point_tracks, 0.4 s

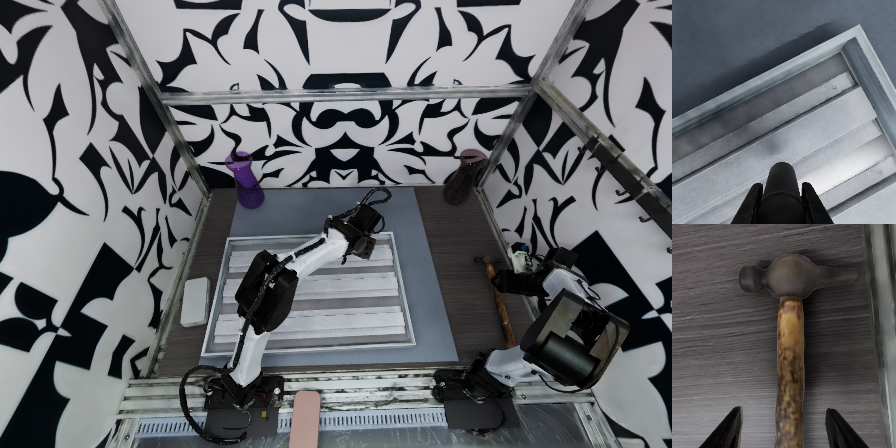R 520 181 886, -6 18 98, 99 12 4, 52. L 79 74 925, 20 18 96, 91 34 -25, 23. Camera 880, 0 -60 -80
0: (531.2, 283.0, 0.768)
1: (491.6, 280.8, 0.884)
2: (513.9, 283.3, 0.887)
10: (355.2, 242.3, 0.810)
11: (366.4, 249.1, 0.920)
12: (354.0, 244.3, 0.931)

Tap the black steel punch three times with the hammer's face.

0: (531.2, 283.0, 0.768)
1: (491.5, 280.8, 0.884)
2: (514.0, 283.3, 0.887)
10: (372.0, 238.0, 0.836)
11: (383.1, 247.1, 0.940)
12: (376.1, 242.0, 0.952)
